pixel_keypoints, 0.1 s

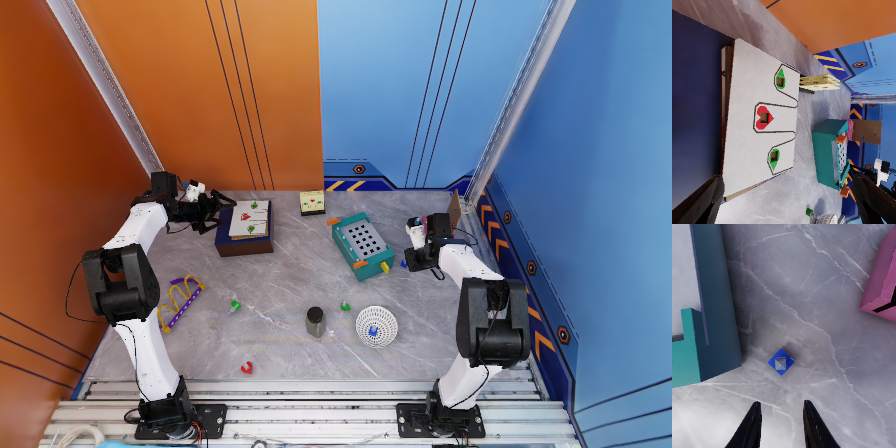R 236 108 964, -13 19 97, 96 -20 17, 29. L -341 -33 970, 63 0 77, 62 -59 -51, 91. Camera 879, 0 -65 -76

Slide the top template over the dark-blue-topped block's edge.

R591546512567556509584549511 L347485505393466512373496514
